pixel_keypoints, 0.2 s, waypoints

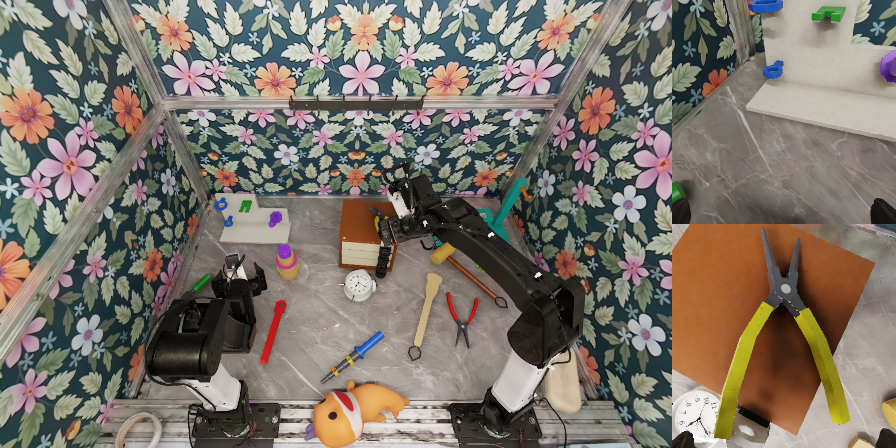R 165 14 857, -21 12 97, 93 -28 23, 92. L -286 136 925, -31 -55 78, 95 -20 24, 93. Camera 889, -1 -64 -77

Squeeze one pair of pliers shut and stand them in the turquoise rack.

R572498546535514540573497541 L407614500
